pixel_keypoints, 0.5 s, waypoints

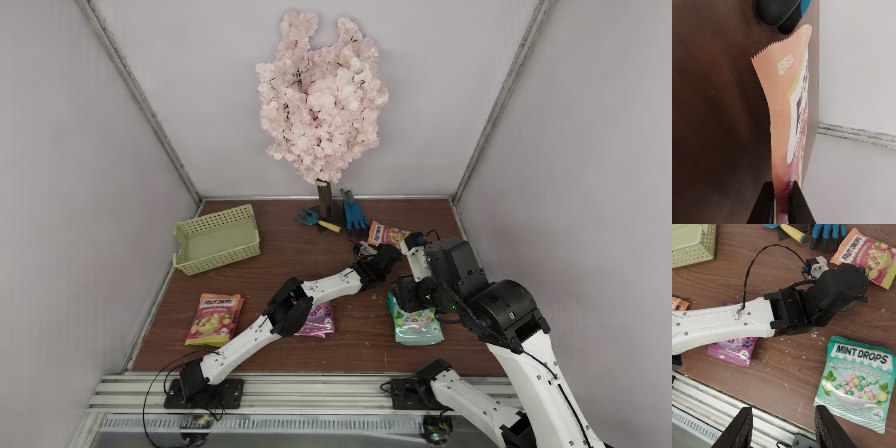R 147 139 609, -34 10 94, 93 -10 35, 44. L 196 89 1014, 36 -39 85, 18 -87 -47, 10. Camera 871, -2 -65 -76

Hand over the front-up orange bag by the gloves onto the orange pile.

R602604499552597498578589501 L546552470555523472553530468
